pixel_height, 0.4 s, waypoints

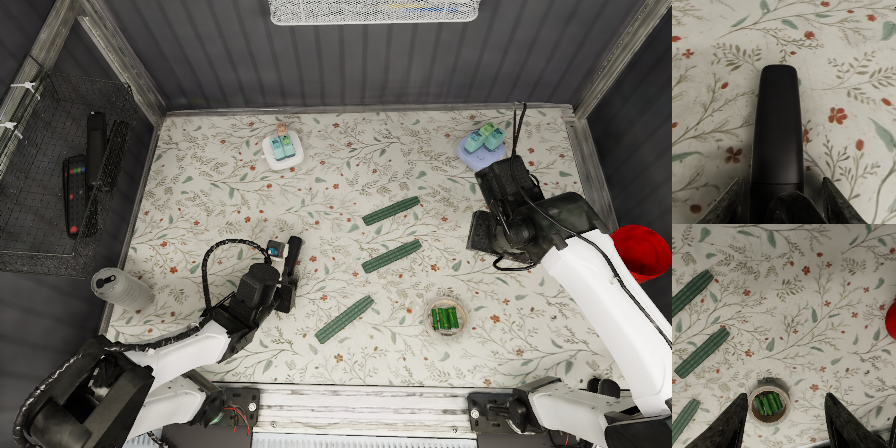R 245 677 279, 11 94 32, 96 -1 -29, 55. L -173 852 275, 20 71 67, 96 0 -29, 52. Camera 868, -6 90 43, 100 6 0

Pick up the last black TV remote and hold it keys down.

R494240191500500500501 L284275017501499499492
